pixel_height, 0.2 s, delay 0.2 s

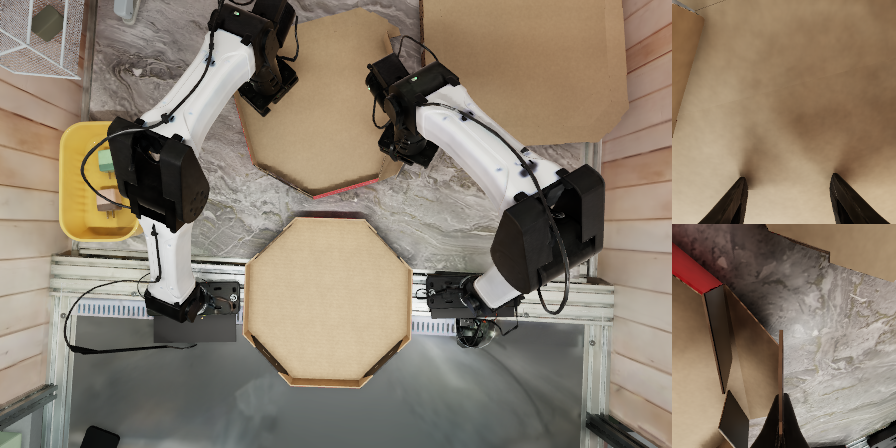R 147 691 153, 16 98 -13, 86 -20 -48, 1. L -137 724 288, -1 100 1, 68 0 73, 59. Camera 739, 0 100 2, 100 0 0

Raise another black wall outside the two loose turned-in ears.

R404152059492500480527 L279102000498501499501
